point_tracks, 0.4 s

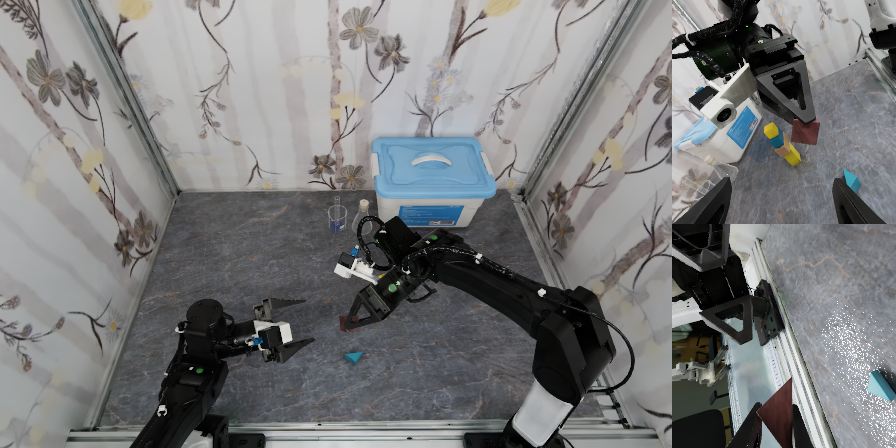R 33 195 750, -72 66 19, 31 6 95, 19. L -64 191 737, 94 -18 28, 22 97 -10, 74. Camera 905, 0 -63 -77
0: (397.8, 283.7, 0.727)
1: (349.7, 323.7, 0.731)
2: (354.9, 319.9, 0.768)
10: (241.4, 337.6, 0.703)
11: (308.5, 345.3, 0.732)
12: (298.5, 297.7, 0.741)

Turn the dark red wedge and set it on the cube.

0: (396.0, 283.7, 0.732)
1: (349.5, 325.0, 0.731)
2: (353.3, 322.7, 0.763)
10: (248.6, 343.3, 0.703)
11: (315.2, 354.6, 0.727)
12: (307.1, 305.8, 0.740)
